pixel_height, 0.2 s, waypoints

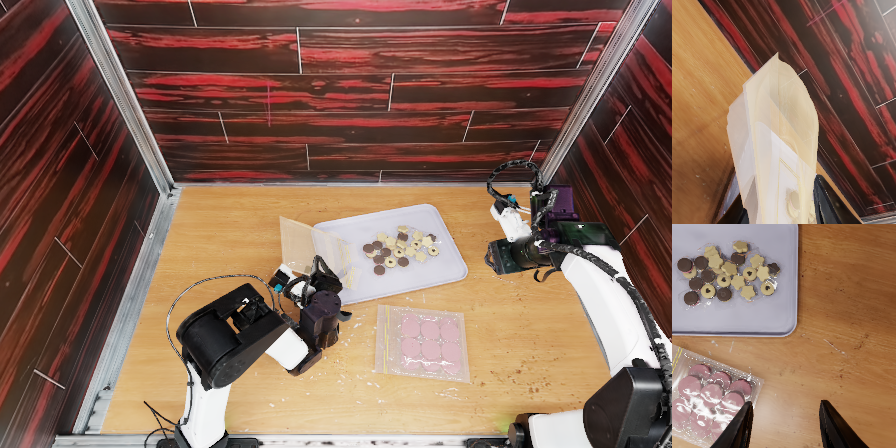R 342 692 465, -12 88 47, 97 0 24, 45. L -51 779 500, -15 10 98, 58 -80 17, 37. Camera 899, 0 78 63, 100 0 0

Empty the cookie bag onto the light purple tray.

R500257207500500500501 L310262145499501505495
